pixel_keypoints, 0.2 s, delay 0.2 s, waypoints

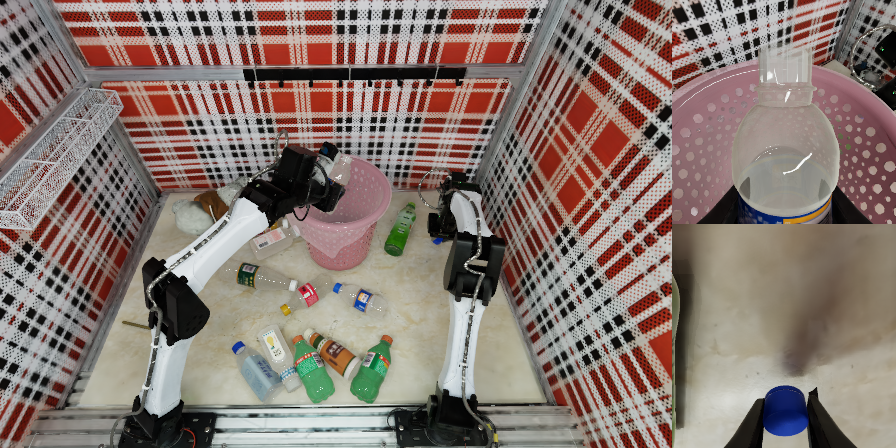R 322 44 1050, 1 51 86, 99 13 -9, 29. L -7 -90 852, 52 -16 84, 79 46 -40, 48. Camera 878, 0 -64 -77

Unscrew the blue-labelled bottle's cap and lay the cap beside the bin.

R610496513598526508604527510 L469447497502440505494434484
